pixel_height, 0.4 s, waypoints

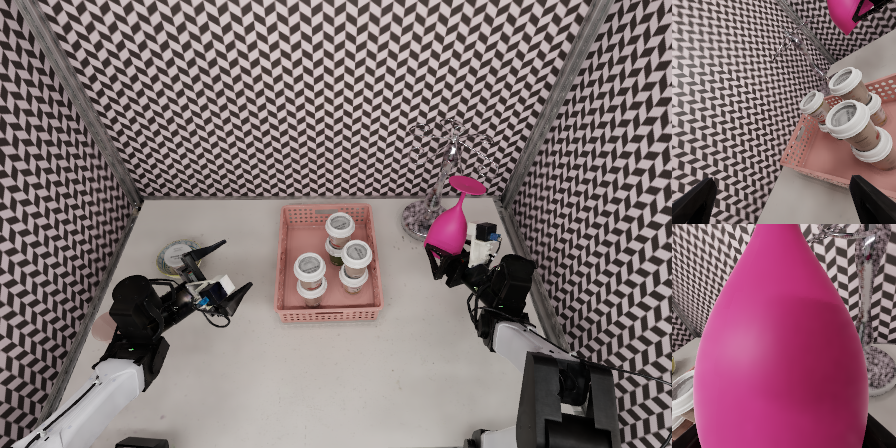R 244 685 517, -47 12 87, 87 26 43, 82. L -197 633 426, 71 2 70, 48 72 -50, 92. Camera 884, 1 76 65, 100 -1 0

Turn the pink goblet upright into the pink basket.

R405265213462457533496 L254269266555522519501
